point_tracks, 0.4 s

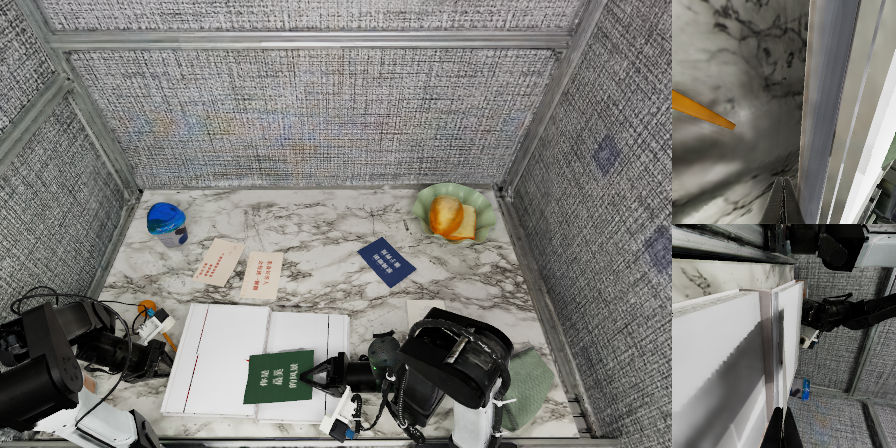R -60 311 796, -97 9 20, -21 -63 -75, 1. L -349 320 850, 65 50 58, 76 -40 -51, 0. Camera 888, 0 -64 -77
0: (365.0, 376.6, 0.772)
1: (307.9, 378.9, 0.804)
2: (305.1, 375.5, 0.789)
10: (122.0, 354.8, 0.780)
11: (177.8, 370.6, 0.845)
12: (172.7, 372.6, 0.855)

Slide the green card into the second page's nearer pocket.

0: (359.3, 369.6, 0.783)
1: (303.0, 378.5, 0.807)
2: (300.2, 375.4, 0.792)
10: (121.9, 354.9, 0.780)
11: (177.7, 370.8, 0.845)
12: (172.6, 372.7, 0.855)
